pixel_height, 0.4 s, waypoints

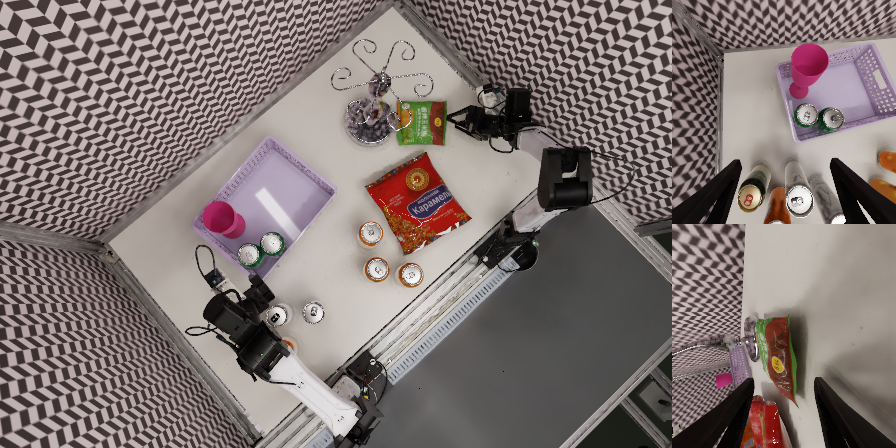R 342 1334 480, -79 55 29, 56 83 -5, 60. L -228 1120 0, -35 81 47, 80 0 60, 89. Camera 1382, 0 99 14, 100 0 0

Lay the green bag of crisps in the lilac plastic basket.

R451121038501498499499 L236291263500500500501
